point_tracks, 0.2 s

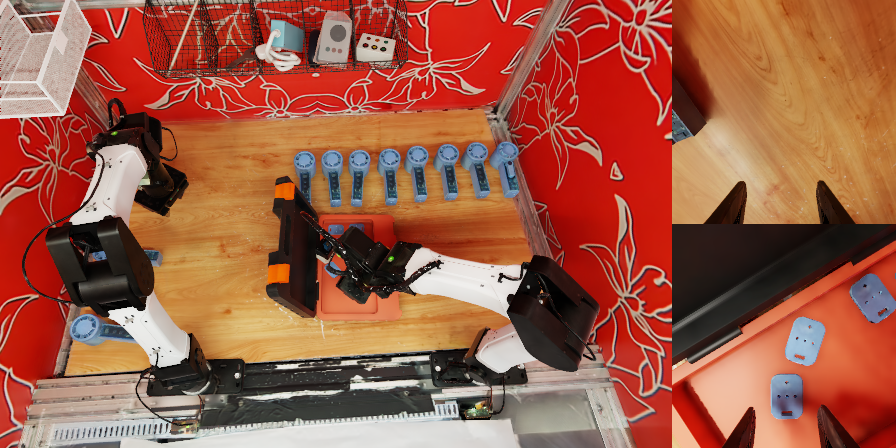R 29 129 878, -34 25 91, 51 -76 40, 42. L -383 -46 892, -11 38 92, 43 -82 39, 49. Camera 888, 0 -47 -88
0: (370.6, 273.7, 0.769)
1: (341.6, 291.7, 0.866)
2: (355.2, 269.6, 0.891)
10: (154.6, 178.9, 0.782)
11: (180.1, 192.4, 0.906)
12: (162.3, 216.0, 0.879)

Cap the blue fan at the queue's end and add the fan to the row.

0: (370.6, 273.7, 0.769)
1: (341.5, 291.8, 0.866)
2: (355.2, 269.5, 0.891)
10: (136.6, 189.8, 0.767)
11: (159.6, 202.2, 0.890)
12: (144.1, 227.9, 0.860)
